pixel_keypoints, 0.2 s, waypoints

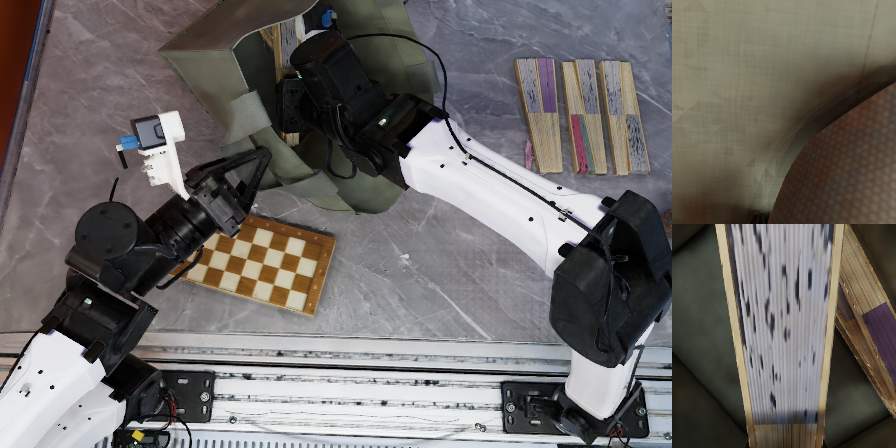R -62 -182 741, -50 -40 77, 87 -17 47, 24. L -90 -75 623, 69 -68 25, 48 17 -86, 18. Camera 817, -1 -31 -95

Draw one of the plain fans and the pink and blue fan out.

R531351430478329458491329442 L343511495429409504424407479
